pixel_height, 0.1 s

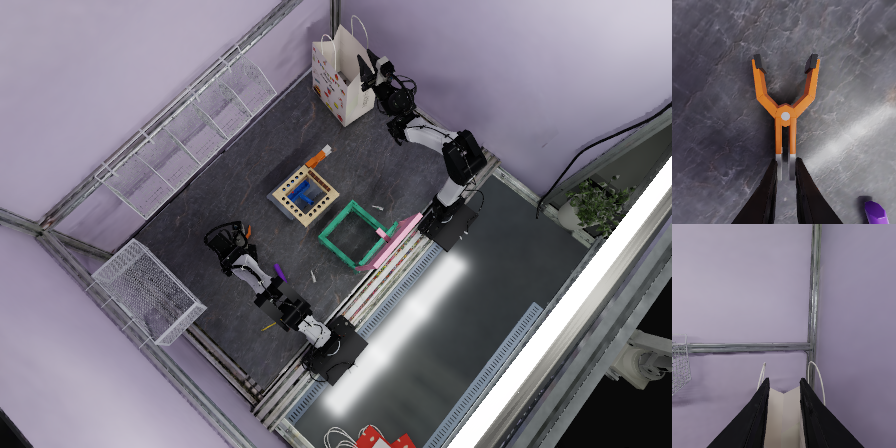R 90 1115 834, -52 -39 76, 83 -2 56, 30. L -309 1468 304, -7 94 34, 99 2 15, 17. Camera 1498, 0 96 27, 100 0 0

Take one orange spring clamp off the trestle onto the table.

R364056383500500500501 L247255019498500497483
